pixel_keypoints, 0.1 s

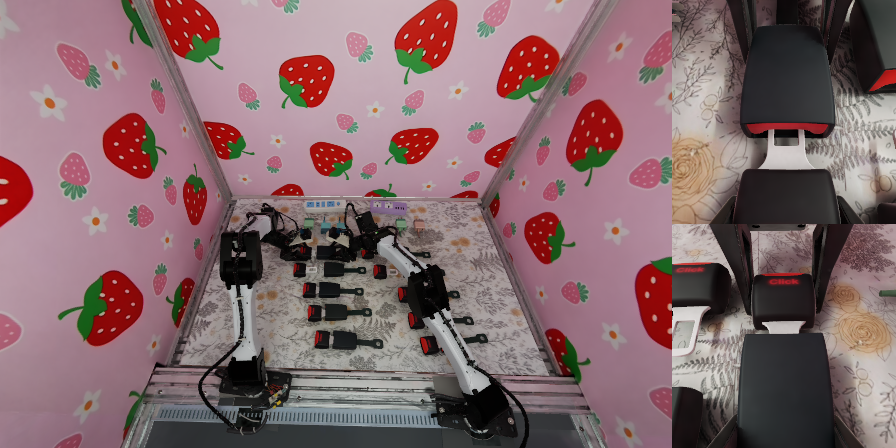R -15 109 1049, -84 32 43, 3 -77 64, 48. L -122 112 1055, 71 45 54, -1 77 -63, 53. Camera 903, -1 -63 -78

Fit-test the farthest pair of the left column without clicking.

R523530505497554510497536503 L442524500467552503468533495
